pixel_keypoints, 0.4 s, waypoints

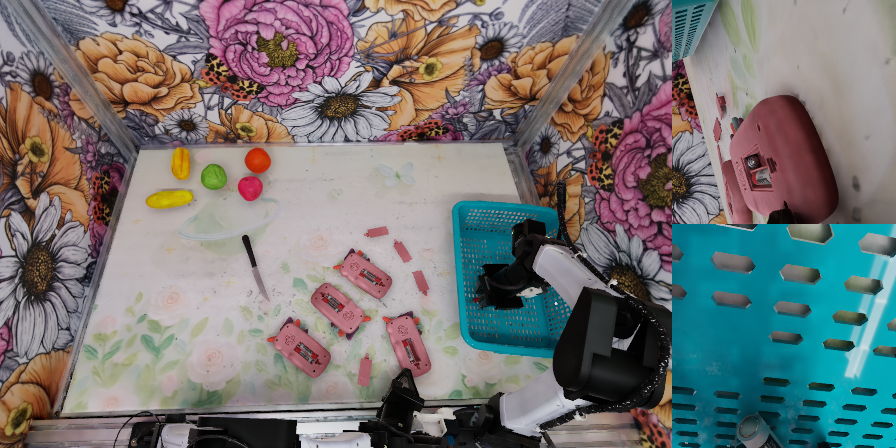R 346 176 849, -19 50 85, 9 87 -49, 30. L 149 317 753, 34 -46 82, -25 80 55, 0. Camera 843, 1 -48 -88

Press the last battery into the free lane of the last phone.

R674582501643602494645614511 L557801518566731519569723521
